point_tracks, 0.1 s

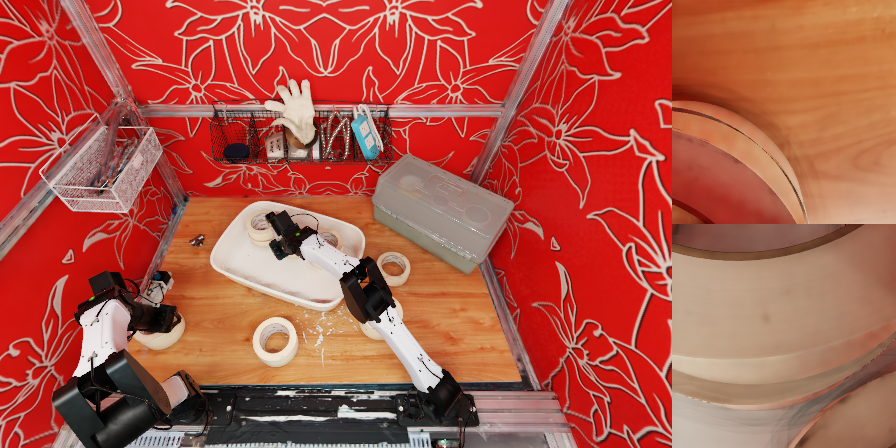R -190 75 1045, -39 11 91, 78 -48 39, 25. L -461 261 822, 6 36 93, 99 6 -9, 50. Camera 880, 0 -65 -76
0: (290.1, 243.8, 0.936)
1: (275.9, 248.7, 1.037)
2: (286.9, 242.2, 1.054)
10: (138.4, 316.0, 0.710)
11: (180.0, 320.2, 0.818)
12: (155.9, 317.9, 0.825)

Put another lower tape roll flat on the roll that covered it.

0: (290.1, 238.9, 0.889)
1: (275.2, 240.1, 0.991)
2: (283.2, 235.5, 1.003)
10: (145.6, 293.8, 0.699)
11: (186.3, 298.5, 0.811)
12: (160.9, 297.8, 0.814)
